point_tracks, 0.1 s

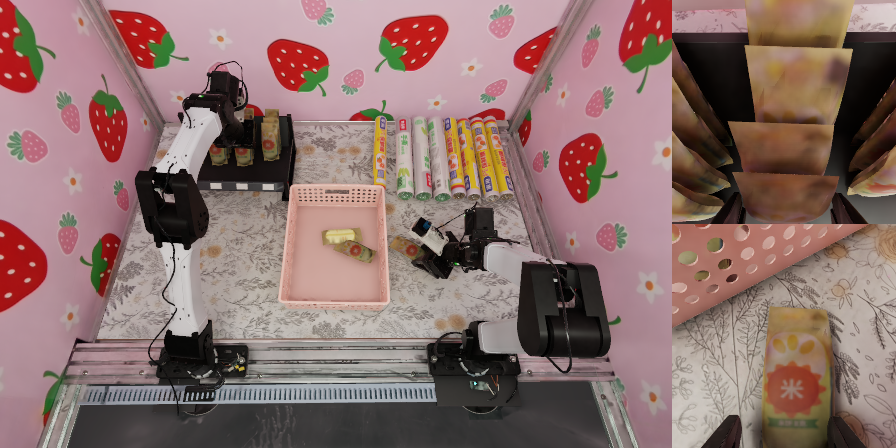R 220 81 954, -55 8 83, 55 -72 43, 53. L -257 -225 1009, 1 6 100, 100 4 -1, 52. Camera 889, -1 -51 -86
0: (459.6, 254.6, 0.854)
1: (414.7, 266.1, 0.938)
2: (427.3, 244.8, 0.970)
10: (228.8, 127.5, 0.889)
11: (255.1, 142.2, 1.008)
12: (228.9, 141.2, 1.009)

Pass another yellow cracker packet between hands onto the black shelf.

0: (456.8, 254.5, 0.865)
1: (414.0, 264.6, 0.953)
2: (426.2, 245.4, 0.981)
10: (228.8, 127.6, 0.889)
11: (255.1, 142.2, 1.008)
12: (228.9, 141.3, 1.009)
